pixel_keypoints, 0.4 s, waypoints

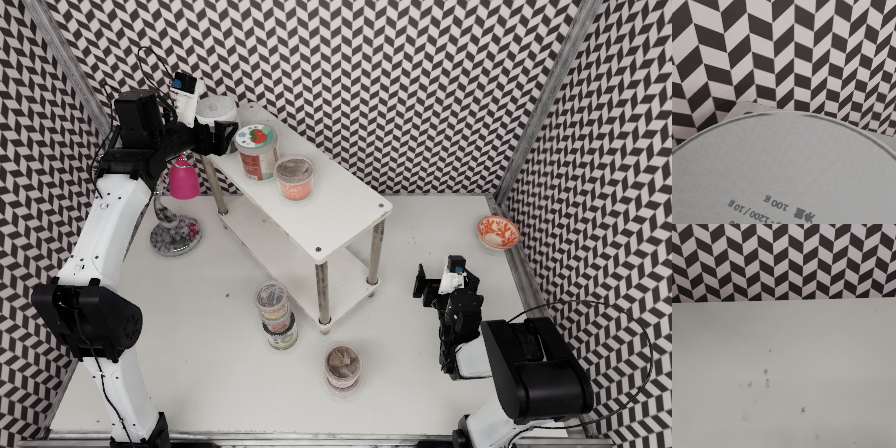R 252 110 890, 3 -64 77, 100 2 -2, 90. L -259 -221 796, 42 -51 75, 90 35 -27, 89. Camera 883, -1 -64 -77

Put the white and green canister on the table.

R614629500 L342375507404357505361337508
